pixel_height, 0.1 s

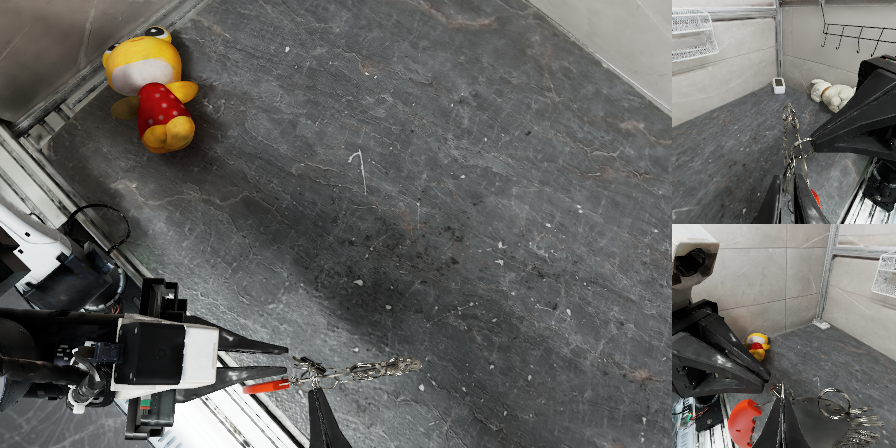R -10 397 -27, -27 15 95, 96 0 27, 1. L -51 408 7, 97 23 -2, -2 0 -100, 12. Camera 750, 0 97 26, 100 0 0

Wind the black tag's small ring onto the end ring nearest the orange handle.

R320411353500500500499 L265360343500500500499
